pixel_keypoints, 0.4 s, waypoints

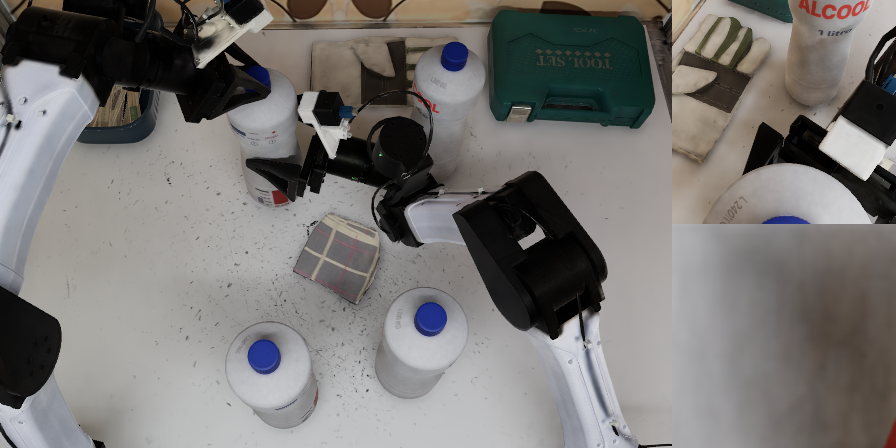R -91 -119 823, -96 -27 -2, 24 -88 40, 90. L -95 -166 714, 72 -1 69, 38 84 -39, 30. Camera 854, -1 -40 -92

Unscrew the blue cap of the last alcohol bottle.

R518403500423405508439331493 L323257500423301505413268496
